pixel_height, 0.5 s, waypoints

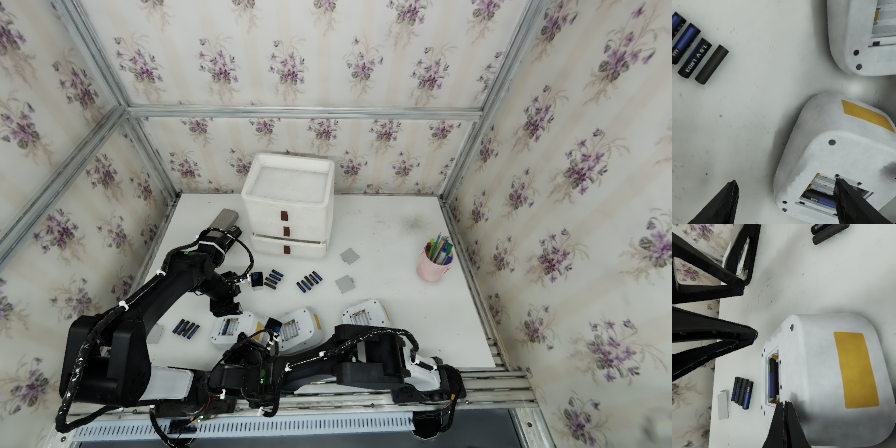R -230 817 270, -44 47 77, 63 77 -11, 0. L -256 795 362, 28 96 7, 26 0 -97, 60. Camera 882, 3 77 64, 100 -3 0

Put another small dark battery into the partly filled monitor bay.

R242337065500500500500 L267275065499403503501
